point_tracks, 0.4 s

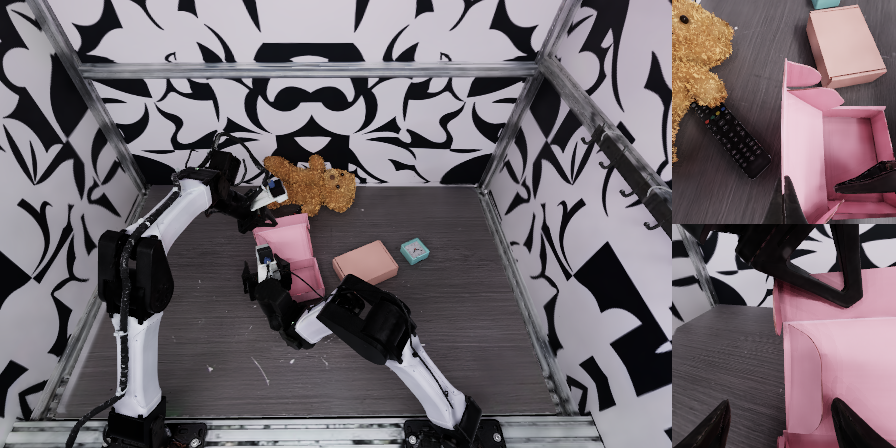R -191 98 930, -38 -62 69, 92 -22 31, 73. L -165 -3 937, 62 36 70, 26 75 -61, 1. Camera 878, 1 -63 -78
0: (273.8, 297.4, 0.848)
1: (243.4, 266.8, 0.916)
2: (279.3, 257.6, 0.945)
10: (234.7, 204.6, 0.853)
11: (273.0, 226.0, 0.931)
12: (271.8, 220.0, 0.943)

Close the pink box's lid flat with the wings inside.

0: (272.5, 294.6, 0.860)
1: (243.5, 265.5, 0.932)
2: (279.1, 256.2, 0.959)
10: (234.7, 204.6, 0.853)
11: (273.0, 225.9, 0.931)
12: (271.8, 220.1, 0.943)
